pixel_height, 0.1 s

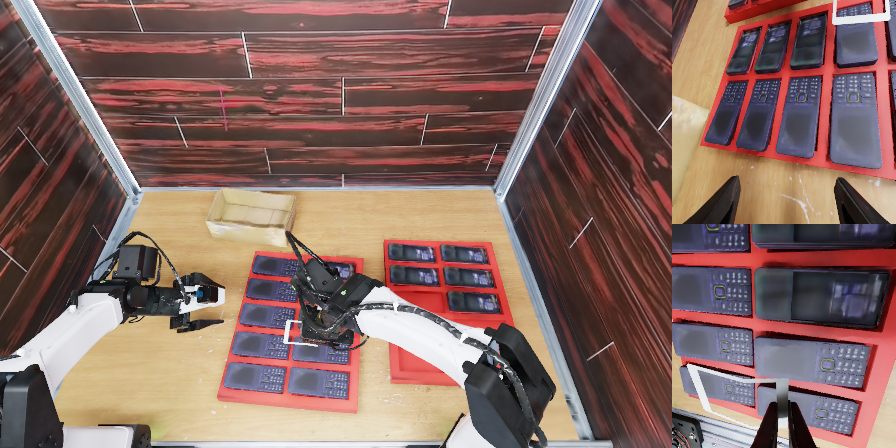R -44 763 326, -28 95 15, 96 29 -3, 6. L -265 753 392, 70 66 28, 7 33 -94, 65. Camera 879, -1 77 63, 100 1 0

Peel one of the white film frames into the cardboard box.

R311309147524491513494 L217305126500500500499
